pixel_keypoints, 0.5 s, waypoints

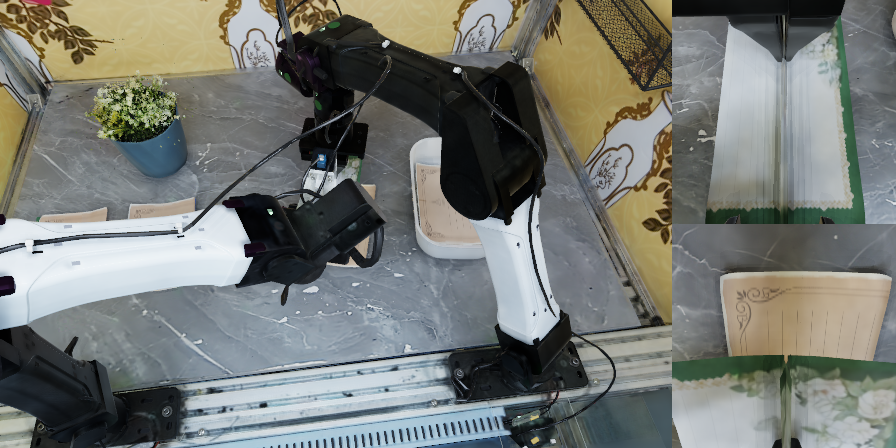R -3 -91 741, 0 53 85, 99 12 -7, 2. L -22 -3 653, 9 -22 97, 99 14 -6, 36. Camera 702, 0 -52 -86

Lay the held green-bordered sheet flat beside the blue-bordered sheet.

R500339491496417492506418493 L474529500505501500467494500
